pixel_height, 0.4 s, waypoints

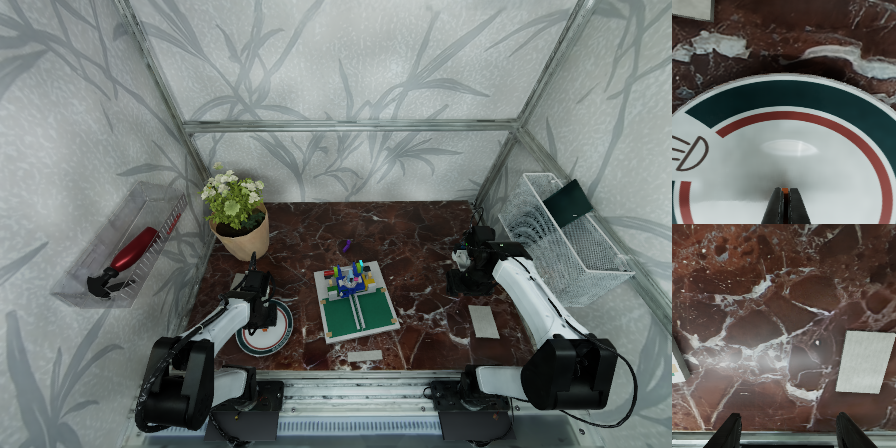R 357 748 370, 0 99 13, 100 0 0, 59. L -234 877 334, -2 98 21, 100 1 6, 4. Camera 902, 0 77 64, 100 1 0

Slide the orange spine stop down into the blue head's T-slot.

R460291153500500500501 L261322050490509511496
